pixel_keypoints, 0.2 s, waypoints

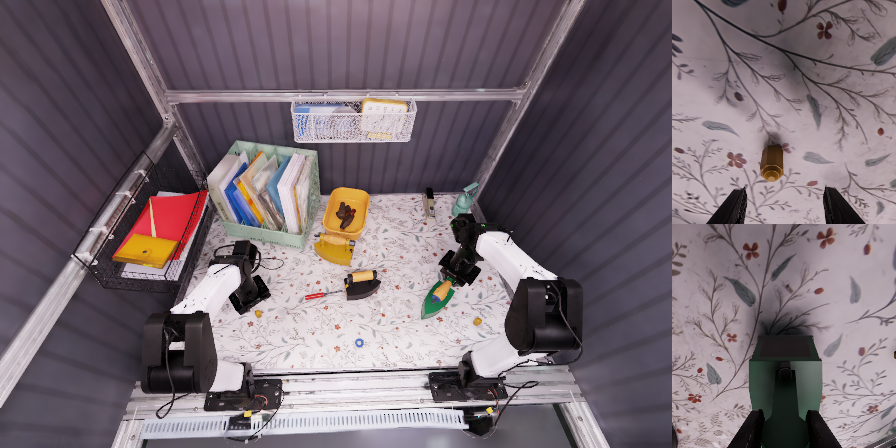R 360 177 861, 0 63 78, 72 54 -44, 24. L -249 246 851, 0 60 80, 79 -50 37, 47. Camera 883, 0 -63 -78

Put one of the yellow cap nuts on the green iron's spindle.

R627554500608578498619588503 L409596490430613490408634484
